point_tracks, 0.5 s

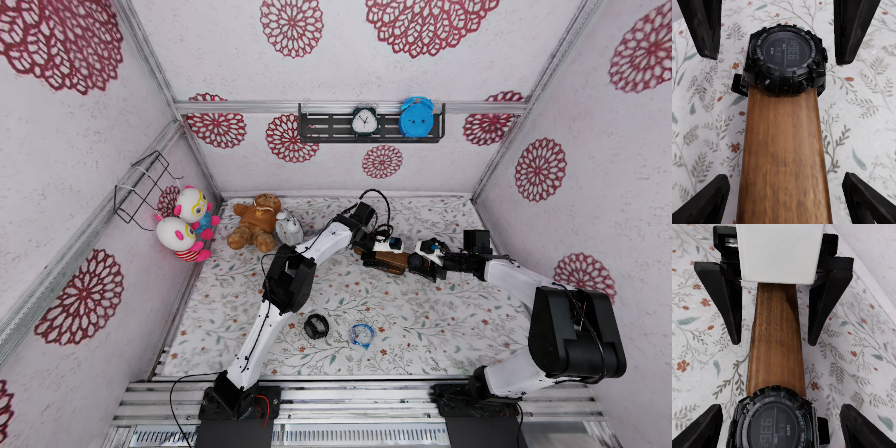R 264 113 807, -72 2 70, 33 -87 36, 80. L 181 112 859, 76 49 43, -32 86 -41, 79. Camera 799, 0 -64 -77
0: (456.1, 262.1, 0.723)
1: (413.9, 273.3, 0.789)
2: (420.3, 245.0, 0.825)
10: (363.6, 240.5, 0.807)
11: (384.8, 269.8, 0.839)
12: (391.5, 243.7, 0.879)

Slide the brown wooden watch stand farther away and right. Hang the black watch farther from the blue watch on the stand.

0: (460.6, 257.1, 0.682)
1: (418.3, 271.7, 0.756)
2: (424.7, 242.2, 0.793)
10: (355.1, 230.0, 0.752)
11: (378.8, 261.5, 0.782)
12: (386.4, 233.9, 0.822)
